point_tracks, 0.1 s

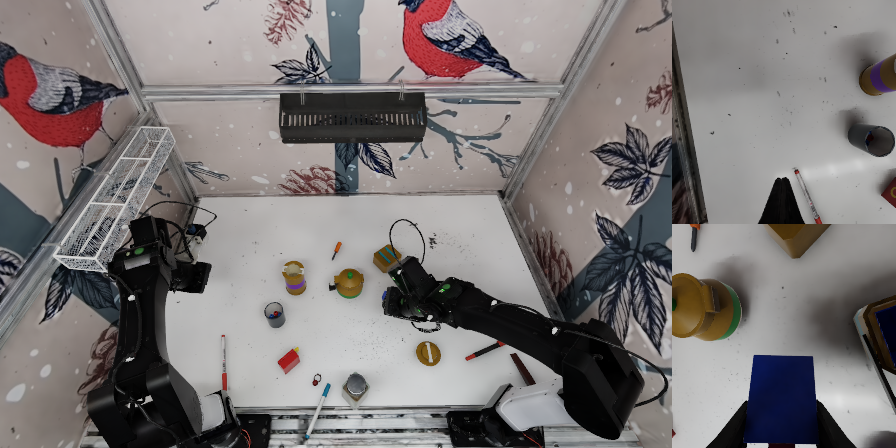R 149 210 853, -24 27 93, 95 24 17, 41. L -323 132 792, 8 26 96, 99 12 -11, 0. Camera 883, -1 -64 -77
0: (415.2, 303.6, 0.741)
1: (382.7, 303.1, 0.847)
2: (404.7, 307.9, 0.858)
10: (173.6, 273.1, 0.676)
11: (205.2, 279.7, 0.791)
12: (197.3, 278.5, 0.793)

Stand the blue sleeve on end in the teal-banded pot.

0: (424.6, 288.8, 0.748)
1: (391.5, 298.8, 0.846)
2: (408.3, 309.3, 0.846)
10: (173.7, 273.2, 0.676)
11: (205.2, 279.8, 0.790)
12: (197.4, 278.6, 0.793)
